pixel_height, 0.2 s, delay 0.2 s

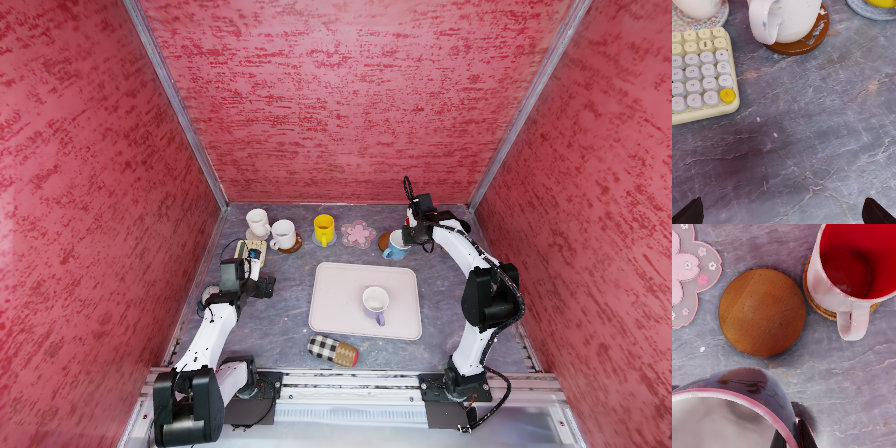R 267 782 585, -3 90 43, 100 1 5, 8. L -258 817 447, 14 72 68, 98 0 -20, 91. Camera 928, 0 76 64, 100 0 0

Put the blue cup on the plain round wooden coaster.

R407227137497523499492 L261279111500500500501
